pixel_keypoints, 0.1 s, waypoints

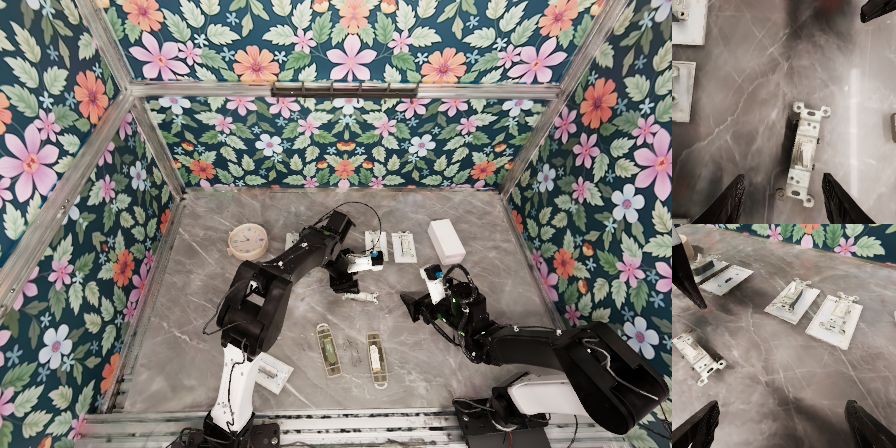R 220 176 937, -46 -30 84, 86 -39 33, 91. L 53 158 963, 48 53 70, 6 78 -62, 56. Camera 923, 2 -61 -79

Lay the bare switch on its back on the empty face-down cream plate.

R614631501564612499598582502 L502559501523610493526578487
